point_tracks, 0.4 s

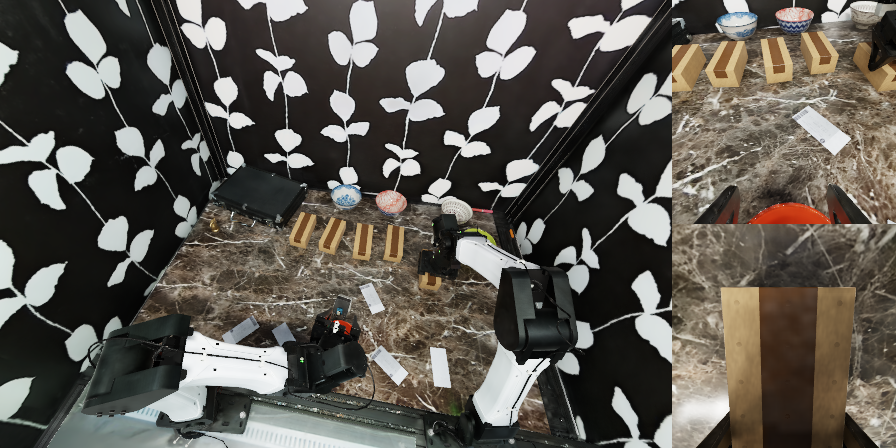R 298 150 877, 2 43 90, 98 17 -11, 57. L 15 232 700, 27 -37 89, 95 28 -17, 60. Camera 797, 3 -64 -77
0: (443.5, 259.8, 0.769)
1: (418.6, 269.6, 0.881)
2: (443.5, 274.2, 0.873)
10: (328.0, 354.3, 0.593)
11: (357.5, 322.0, 0.693)
12: (327.2, 311.4, 0.707)

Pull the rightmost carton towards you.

0: (445.5, 268.3, 0.747)
1: (416.9, 277.7, 0.859)
2: (447.6, 282.2, 0.852)
10: (328.0, 354.3, 0.593)
11: (357.5, 322.0, 0.693)
12: (327.2, 311.3, 0.707)
